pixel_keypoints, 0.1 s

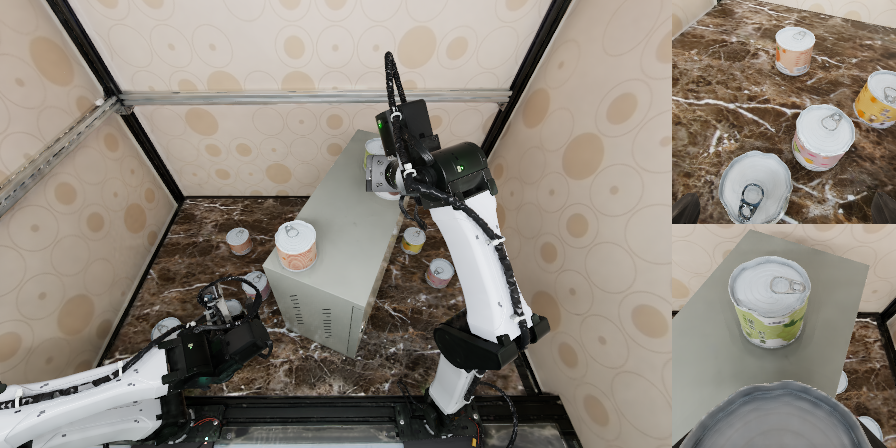R 119 -108 571, 4 -22 98, 100 1 -3, 75. L -264 210 674, -25 -33 91, 95 -27 16, 97. Camera 799, 0 -64 -77

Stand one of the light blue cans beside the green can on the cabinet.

R552419553525413538560414542 L388680523414614521363641503
